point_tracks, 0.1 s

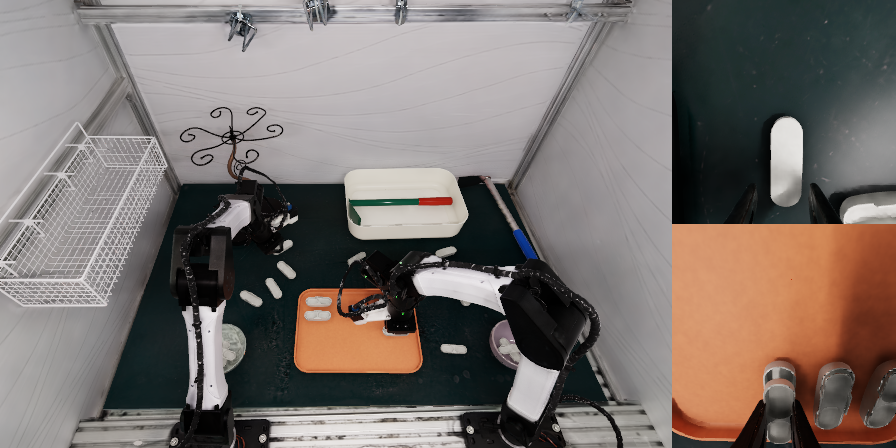R 146 252 874, 1 65 76, 0 -76 65, 18. L -176 62 1042, 28 42 86, 63 60 -49, 37. Camera 865, 1 -65 -76
0: (401.5, 302.7, 0.784)
1: (395.9, 333.7, 0.862)
2: (394.3, 319.2, 0.887)
10: (256.8, 228.3, 0.939)
11: (281.4, 251.3, 1.028)
12: (270.7, 239.1, 1.056)

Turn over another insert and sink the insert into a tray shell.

0: (401.6, 303.5, 0.786)
1: (395.6, 333.1, 0.866)
2: (394.2, 320.6, 0.887)
10: (257.8, 231.5, 0.949)
11: (282.1, 254.6, 1.037)
12: (271.2, 242.2, 1.067)
